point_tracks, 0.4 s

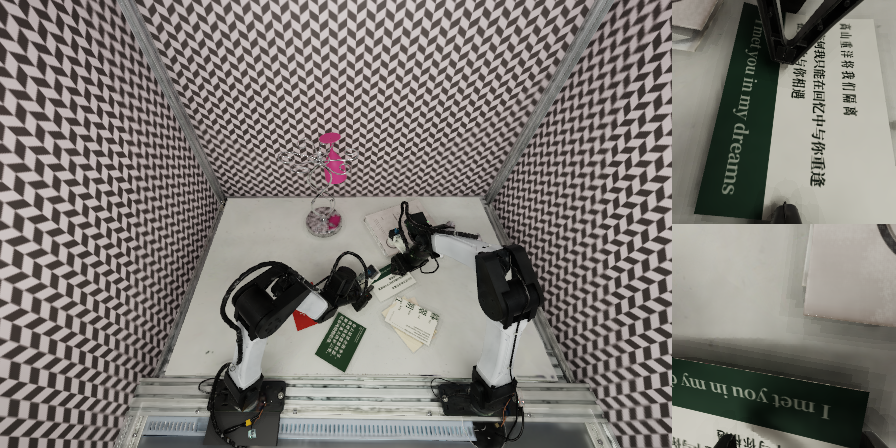R 221 152 949, -26 50 83, 85 -29 44, 55. L 115 216 925, 71 -1 70, 54 66 -53, 0. Camera 871, -2 -63 -78
0: (417.7, 253.9, 0.850)
1: (391.9, 272.0, 0.933)
2: (408.3, 264.2, 0.965)
10: (345.7, 295.1, 0.840)
11: (372.1, 290.5, 0.919)
12: (368.5, 285.9, 0.930)

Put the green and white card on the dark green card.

0: (424.1, 248.8, 0.836)
1: (391.0, 267.9, 0.888)
2: (400.6, 265.7, 0.928)
10: (345.1, 297.0, 0.844)
11: (370.7, 293.5, 0.925)
12: (367.2, 288.9, 0.936)
